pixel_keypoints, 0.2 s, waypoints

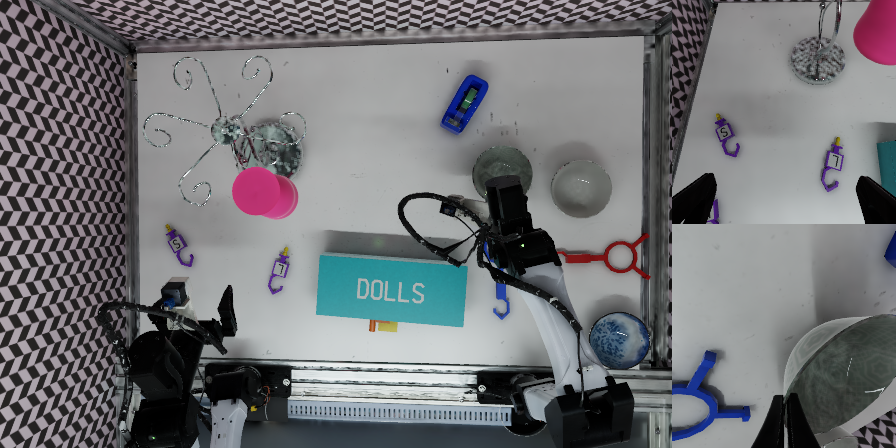R 323 -41 975, 16 -36 92, 13 -92 -38, 3. L -244 125 884, 6 -72 69, 100 -1 -10, 93. Camera 1071, -10 2 -99

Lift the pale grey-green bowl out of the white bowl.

R669504504658479503659467505 L349690500397602500338601500
